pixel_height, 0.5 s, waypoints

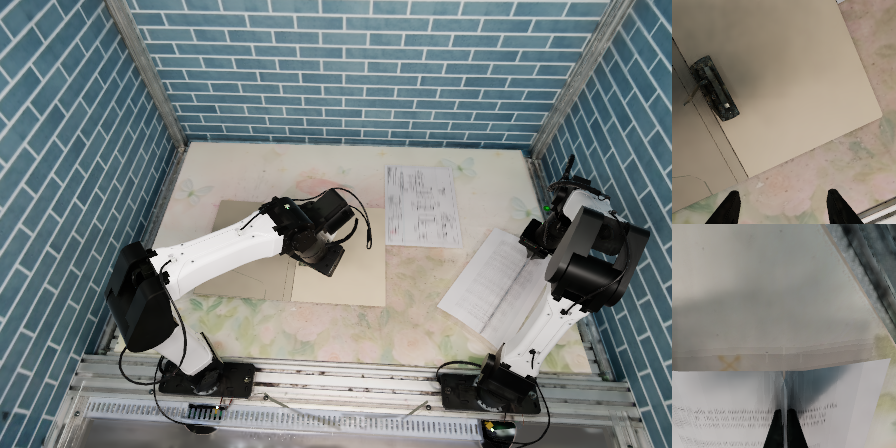R 489 857 489, 2 100 7, 76 3 -65, 2. L -38 746 419, 16 94 29, 87 0 -49, 56. Camera 906, -1 82 57, 100 1 0

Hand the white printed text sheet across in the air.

R542235131509500492498 L323259160500500500501
